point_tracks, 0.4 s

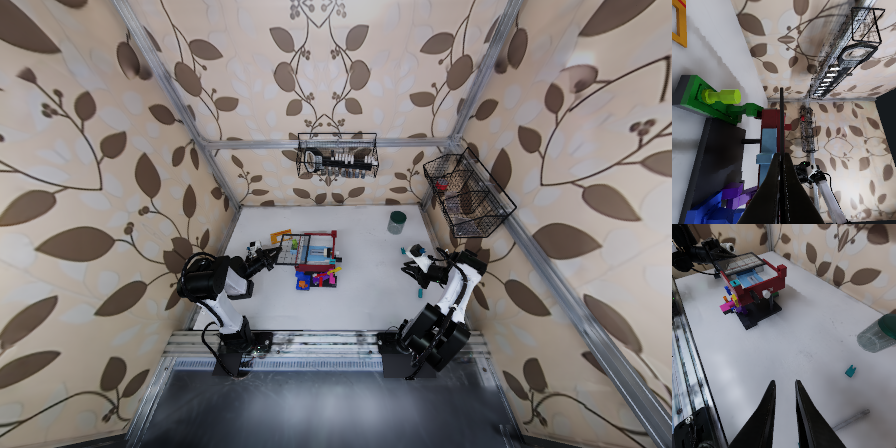R 260 161 745, -64 -3 77, 62 -61 49, 20. L -252 113 893, 73 -54 42, -3 -64 -77, 4. Camera 896, -2 -64 -77
0: (439.5, 274.4, 0.653)
1: (403.6, 271.2, 0.736)
2: (408.3, 263.6, 0.755)
10: (255.0, 266.5, 0.843)
11: (278.6, 248.1, 0.884)
12: (279.9, 251.0, 0.902)

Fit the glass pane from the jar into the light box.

0: (439.5, 274.4, 0.653)
1: (403.5, 271.3, 0.735)
2: (408.4, 263.5, 0.755)
10: (257.9, 266.7, 0.842)
11: (281.5, 248.4, 0.884)
12: (282.6, 251.0, 0.900)
